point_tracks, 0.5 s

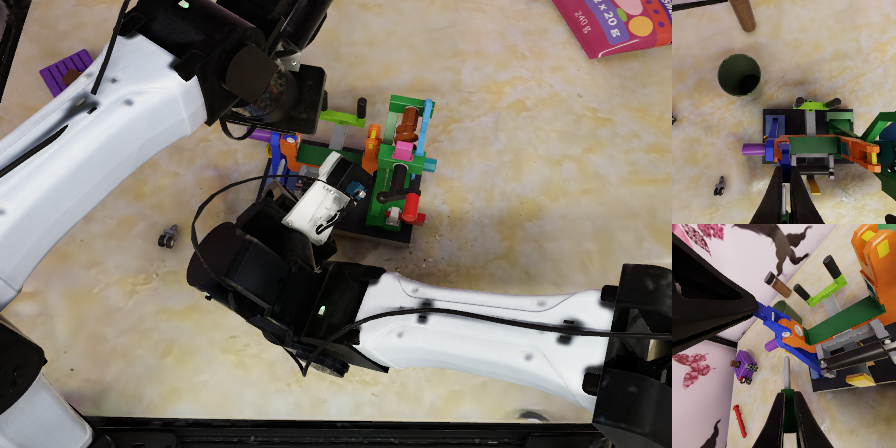R -68 -34 636, -16 -66 74, 69 46 56, 11. L -55 -132 623, 12 -6 99, 98 20 -10, 7. Camera 712, -1 -41 -91
0: (286.5, 268.9, 0.548)
1: (266.6, 187.2, 0.627)
2: (286.7, 200.6, 0.645)
10: (260.0, 86.7, 0.504)
11: (298.7, 108.8, 0.622)
12: (275.5, 104.7, 0.625)

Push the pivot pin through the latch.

0: (290.5, 256.5, 0.553)
1: (273.0, 179.0, 0.635)
2: (285.9, 187.5, 0.646)
10: (257.5, 86.0, 0.504)
11: (293.7, 107.3, 0.622)
12: (276.5, 104.2, 0.624)
